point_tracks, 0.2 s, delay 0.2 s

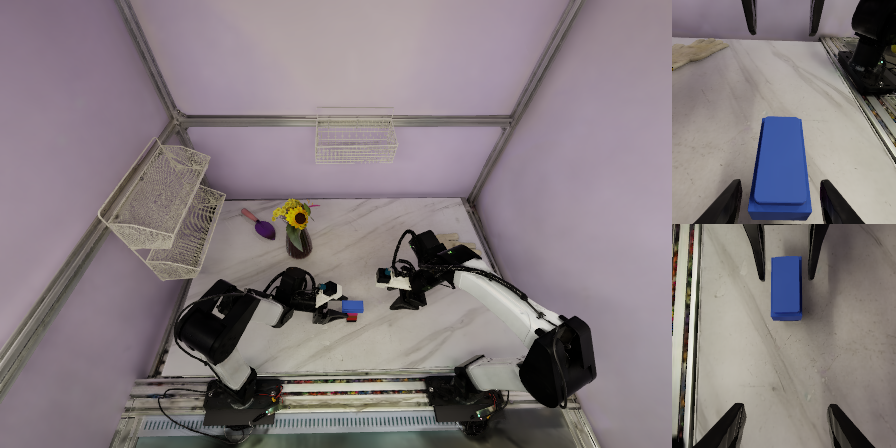R 163 210 787, -54 56 63, 2 -74 67, 55. L 24 253 836, 95 20 23, 0 75 -66, 51. Camera 890, 1 -64 -77
0: (424.0, 279.4, 0.712)
1: (394.5, 309.9, 0.762)
2: (391.3, 285.6, 0.813)
10: (305.2, 301.6, 0.809)
11: (344.0, 318.6, 0.813)
12: (343.6, 296.4, 0.860)

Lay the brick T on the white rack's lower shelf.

0: (424.2, 279.3, 0.711)
1: (394.5, 310.0, 0.761)
2: (391.2, 285.4, 0.812)
10: (305.1, 301.8, 0.809)
11: (344.0, 318.7, 0.812)
12: (343.6, 296.2, 0.860)
